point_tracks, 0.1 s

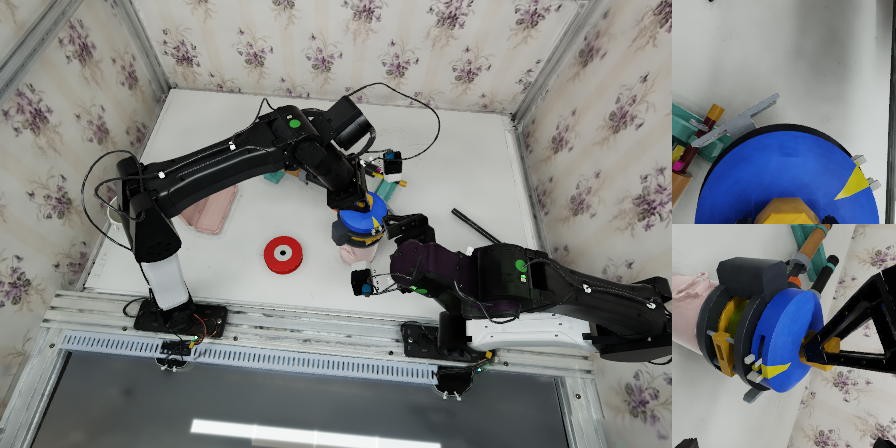R 102 28 646, -37 -36 86, -23 -86 -46, 76. L 56 -46 729, 53 44 73, 3 84 -54, 30. Camera 839, 2 -50 -87
0: (432.4, 271.1, 0.544)
1: (396.7, 261.1, 0.668)
2: (388.1, 216.4, 0.624)
10: (331.9, 168.8, 0.642)
11: (364.7, 211.5, 0.716)
12: (362.8, 191.6, 0.743)

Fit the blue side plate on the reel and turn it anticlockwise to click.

0: (432.4, 271.1, 0.544)
1: (396.8, 261.1, 0.669)
2: (388.2, 216.3, 0.624)
10: (331.3, 170.2, 0.647)
11: (364.1, 209.9, 0.724)
12: (362.8, 194.8, 0.744)
